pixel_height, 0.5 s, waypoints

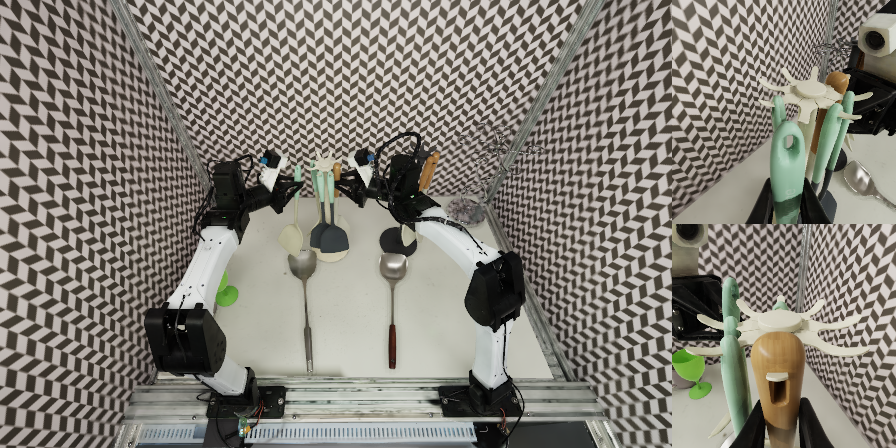R -3 533 583, -93 7 36, 36 -5 93, 20. L -112 518 560, 76 18 63, 63 2 -77, 18. Camera 883, -1 78 63, 100 2 0

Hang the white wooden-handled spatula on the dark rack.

R354181369498503495480 L297183366500500500482
